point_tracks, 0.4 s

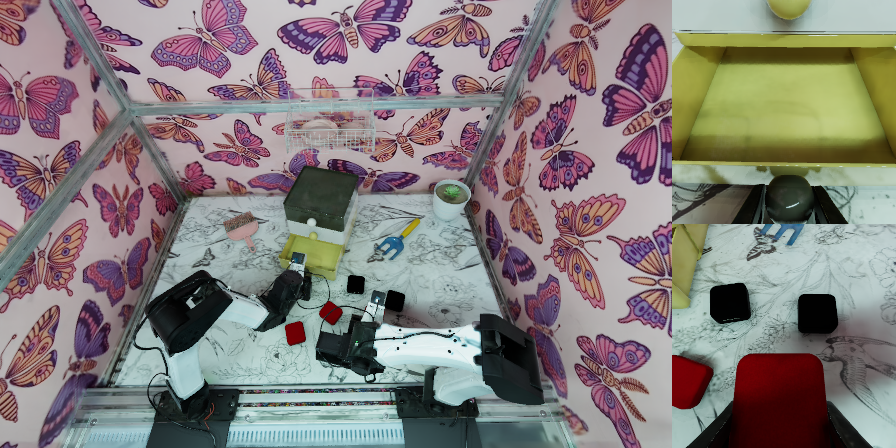R 96 263 794, 22 -10 97, 95 23 -20, 55. L -103 164 976, 26 -34 91, 96 21 -20, 29. Camera 895, -2 -63 -78
0: (366.3, 345.1, 0.678)
1: (358.3, 318.7, 0.802)
2: (385.9, 326.9, 0.787)
10: (289.7, 294.4, 0.867)
11: (311.4, 276.0, 0.971)
12: (297.3, 272.4, 0.981)

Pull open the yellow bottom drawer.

0: (366.4, 345.0, 0.678)
1: (359.1, 319.0, 0.801)
2: (385.3, 326.7, 0.787)
10: (284.8, 304.4, 0.842)
11: (305.7, 286.4, 0.950)
12: (294.5, 283.4, 0.957)
